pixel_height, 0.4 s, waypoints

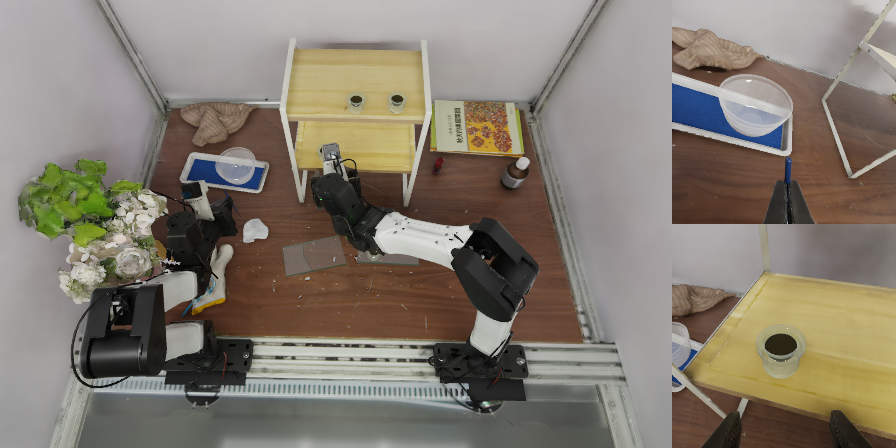R -27 774 532, -18 38 91, 98 -2 21, 58. L -281 840 495, 22 31 92, 94 -33 -12, 2. Camera 949, -2 89 46, 100 2 0

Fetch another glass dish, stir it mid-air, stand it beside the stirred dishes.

R327161180501499501500 L228202110500500500498
